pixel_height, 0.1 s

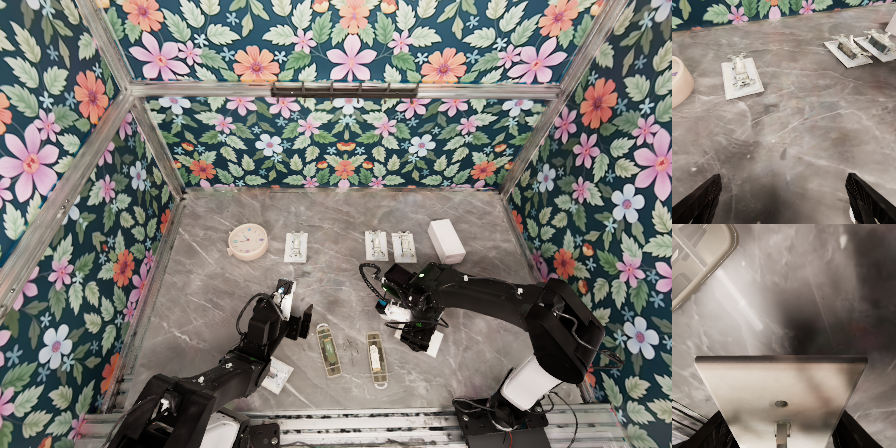R 226 867 319, 13 99 -8, 47 0 88, 66. L -98 839 392, 29 48 83, 95 -1 -32, 91. Camera 923, 1 79 61, 100 -2 0

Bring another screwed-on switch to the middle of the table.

R410328058499492498459 L293303084500500500501
